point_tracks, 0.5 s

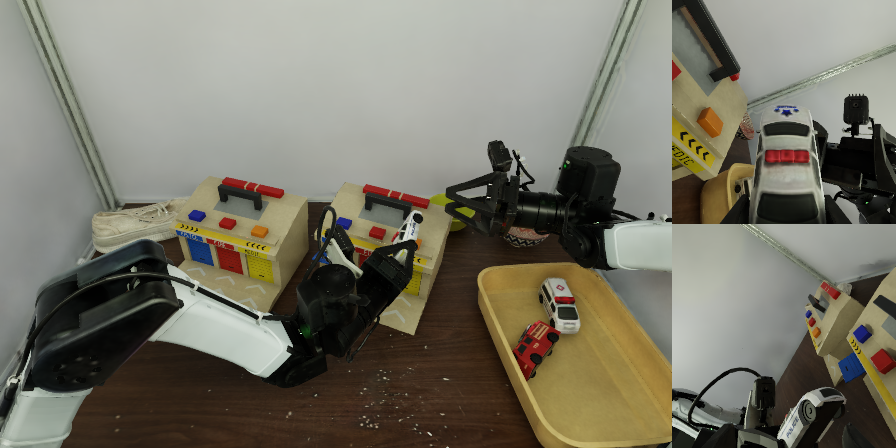R 187 -36 688, -95 -14 27, 22 33 92, 59. L 104 49 682, 60 -55 58, 26 -55 -79, 39. Camera 669, 0 -78 -63
0: (535.3, 210.9, 0.655)
1: (454.8, 191.3, 0.652)
2: (453.1, 210.1, 0.724)
10: (358.6, 305.5, 0.612)
11: (409.4, 245.7, 0.658)
12: (395.3, 264.1, 0.705)

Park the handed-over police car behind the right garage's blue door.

0: (520.6, 196.2, 0.684)
1: (439.8, 197.5, 0.690)
2: (446.1, 205.5, 0.764)
10: (331.1, 314.9, 0.613)
11: (380.2, 268.3, 0.684)
12: (372.7, 272.2, 0.699)
